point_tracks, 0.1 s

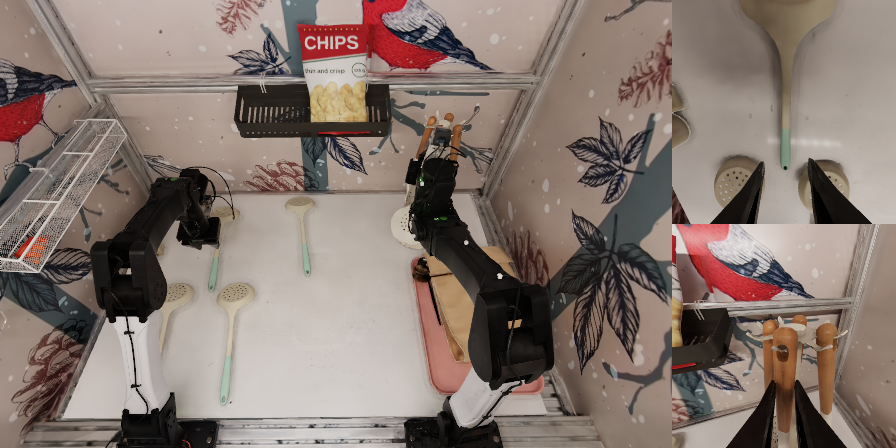R 228 -170 813, 24 -76 60, 97 20 -14, 20. L -356 59 966, -1 56 83, 100 -4 4, 41. Camera 874, 0 -64 -77
0: (429.2, 187.2, 0.740)
1: (424.5, 150.3, 0.815)
2: (441.8, 153.2, 0.810)
10: (194.1, 220.9, 0.867)
11: (219.4, 244.7, 0.967)
12: (197.3, 245.7, 0.965)

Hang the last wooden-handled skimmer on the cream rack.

0: (429.3, 187.1, 0.740)
1: (421.6, 149.7, 0.816)
2: (444.9, 153.6, 0.809)
10: (194.1, 220.9, 0.867)
11: (219.6, 244.8, 0.967)
12: (197.0, 245.8, 0.965)
